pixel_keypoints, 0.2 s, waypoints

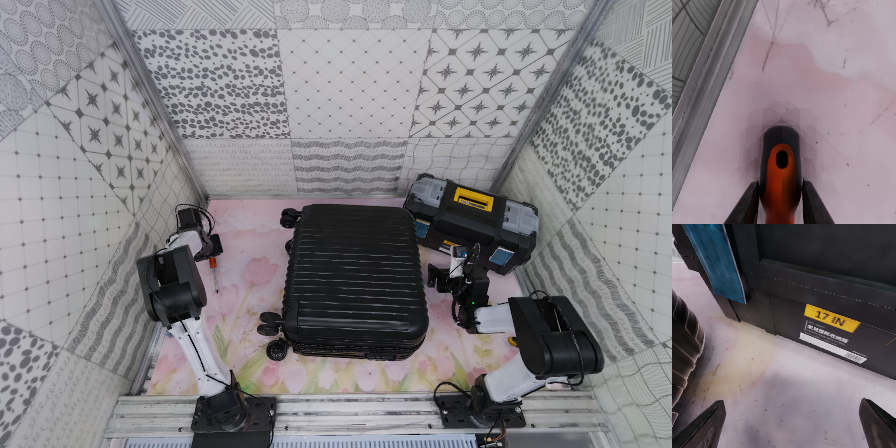R 346 136 954, -2 -41 91, 100 -1 2, 92. L -428 93 1033, -17 22 96, 93 -29 23, 27. Camera 895, 0 -62 -78

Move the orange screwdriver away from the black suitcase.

R624599500 L366533500378539497372542503
